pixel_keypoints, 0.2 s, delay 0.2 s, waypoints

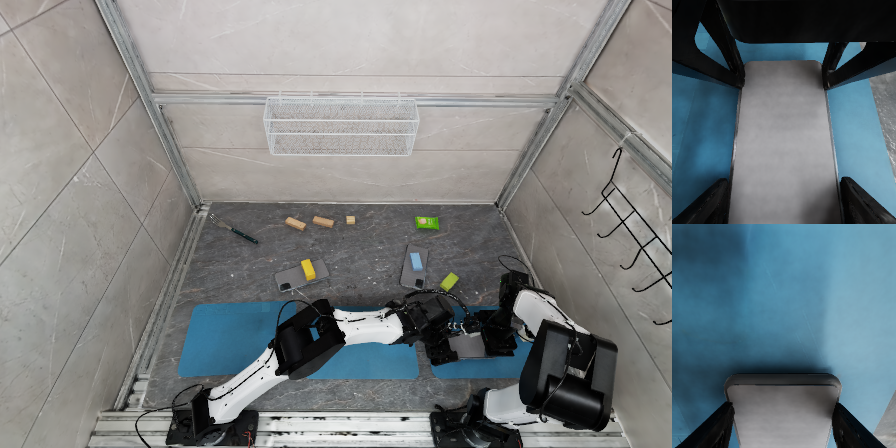R 404 320 873, -2 66 75, 2 75 -66, 69. L 315 327 877, 70 46 54, 2 75 -66, 77. Camera 891, 1 -66 -75

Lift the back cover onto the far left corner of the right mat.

R669641480646649479655692488 L591660502618699512610658496
